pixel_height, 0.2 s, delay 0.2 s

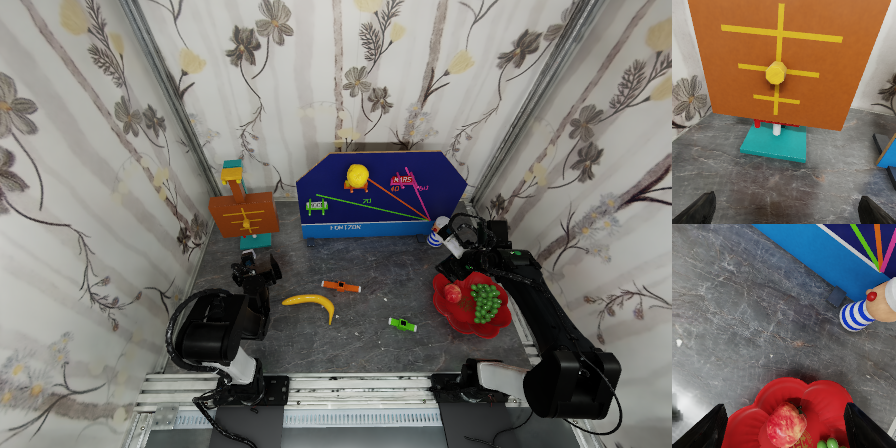R 355 723 440, -24 83 51, 78 -14 61, 78. L -252 795 476, -25 17 95, 96 -7 26, 95. Camera 912, 1 78 63, 100 -1 0

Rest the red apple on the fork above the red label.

R456279135474482492501 L257261117
